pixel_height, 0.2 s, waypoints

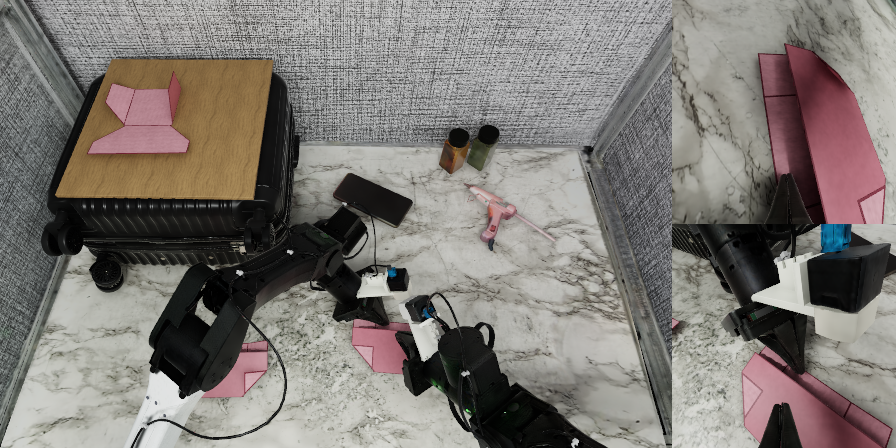R 99 777 262, -50 57 65, 84 12 54, 0. L 74 847 322, 66 66 -36, -25 -26 -93, 0. Camera 862, -1 85 53, 100 1 0

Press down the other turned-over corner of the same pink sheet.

R433353053472506506500 L379324001501499507500
